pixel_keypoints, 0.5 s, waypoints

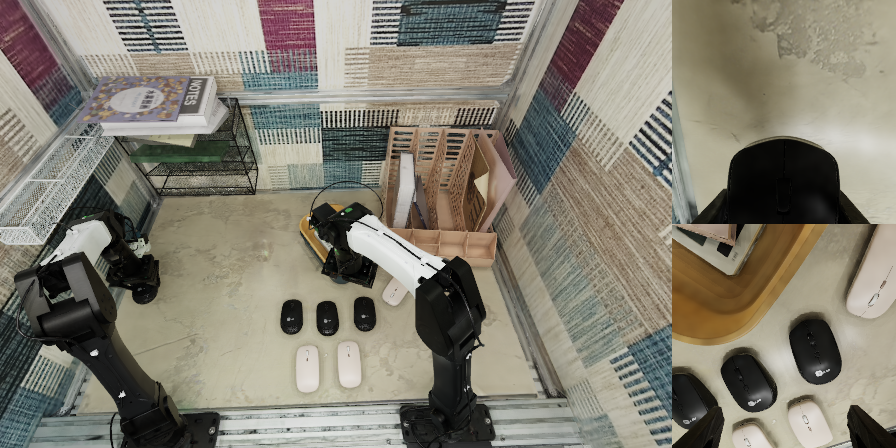R 38 139 835, 9 57 82, 94 23 -26, 77. L -522 165 904, 2 64 76, 99 -14 9, 60. Camera 875, -1 -63 -78

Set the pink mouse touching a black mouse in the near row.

R549542514532559524568585510 L289553500318589498304591502
